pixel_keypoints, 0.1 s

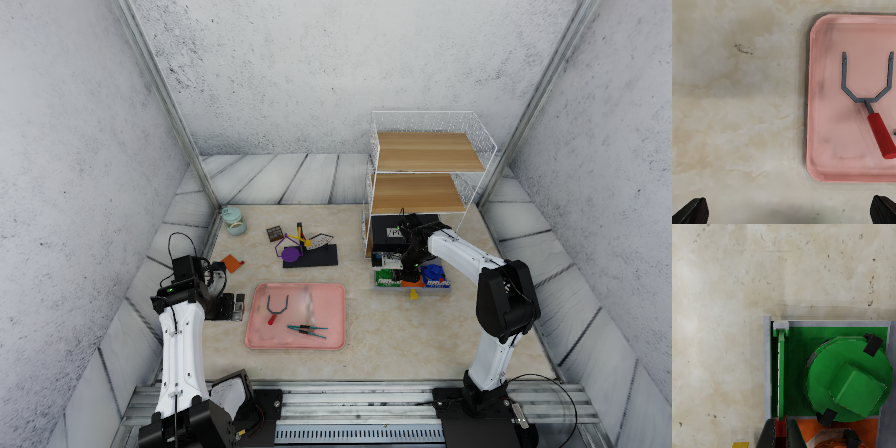R 194 175 914, -28 62 73, 4 -75 66, 6. L -307 236 771, 0 38 92, 100 -2 0, 93. Camera 890, 0 -66 -75

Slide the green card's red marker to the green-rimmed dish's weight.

R577551501560584504559578497 L370621500
